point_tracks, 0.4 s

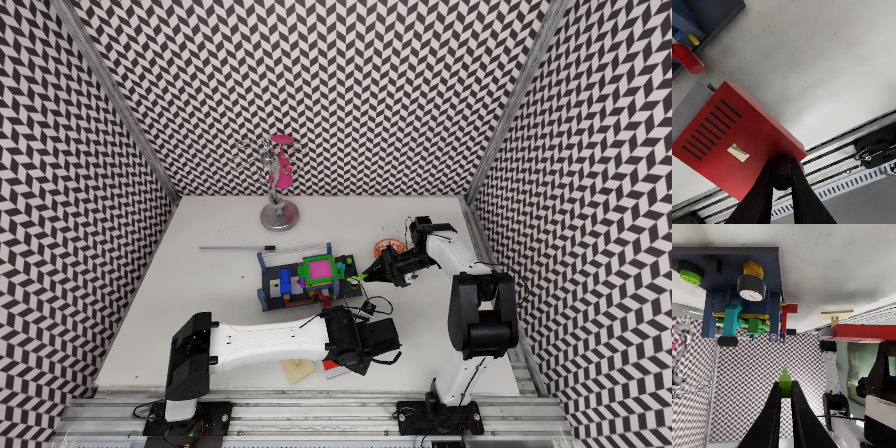R 86 139 825, -87 37 34, 12 81 -58, 11. L 38 315 745, 10 45 89, 89 36 -28, 16. Camera 880, -1 -63 -77
0: (410.2, 261.1, 0.784)
1: (366.9, 270.4, 0.834)
2: (369.0, 281.0, 0.816)
10: (348.5, 349.2, 0.639)
11: (358.3, 357.1, 0.740)
12: (345.0, 350.0, 0.750)

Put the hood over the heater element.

0: (410.2, 261.0, 0.784)
1: (367.3, 272.2, 0.831)
2: (368.6, 279.0, 0.819)
10: (319.2, 353.1, 0.633)
11: (329.4, 357.3, 0.738)
12: (321.7, 354.4, 0.742)
